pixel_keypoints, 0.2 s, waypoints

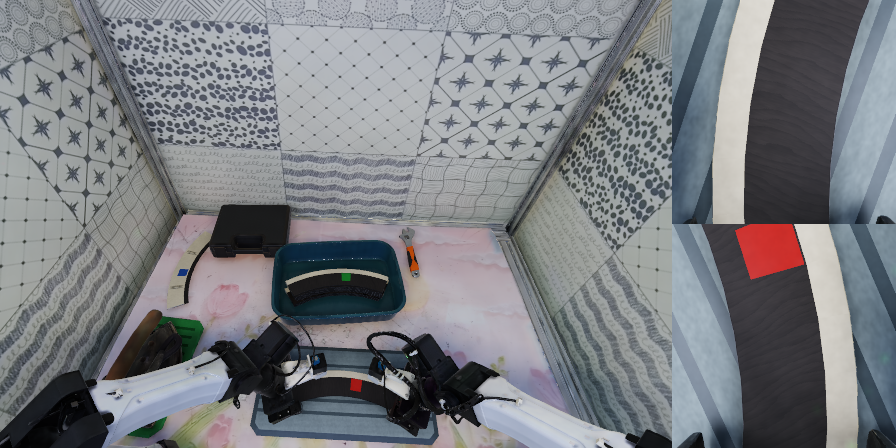R 137 393 727, -38 53 76, 44 -62 65, 79. L -96 376 735, 36 58 73, 30 67 -68, 78. Camera 820, 2 -69 -72

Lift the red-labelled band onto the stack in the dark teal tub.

R590751517552789525566731514 L432732517464783518453715519
